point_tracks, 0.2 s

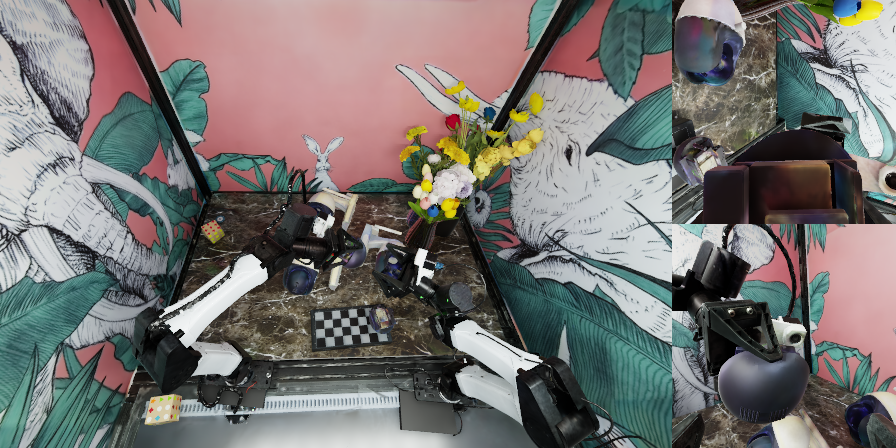R 125 95 708, -82 -57 4, 47 -63 62, 94. L 39 77 721, 86 16 49, 48 -57 -67, 69. Camera 920, 4 -61 -79
0: (422.7, 287.2, 0.703)
1: (376.0, 276.9, 0.673)
2: (391.6, 245.7, 0.743)
10: (309.6, 247.7, 0.662)
11: (359.9, 244.3, 0.691)
12: (342.3, 261.0, 0.750)

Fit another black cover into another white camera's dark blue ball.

0: (422.0, 287.0, 0.698)
1: (375.6, 278.8, 0.661)
2: (389.7, 245.6, 0.732)
10: (308.6, 243.0, 0.645)
11: (358.1, 242.4, 0.673)
12: (349.7, 251.0, 0.710)
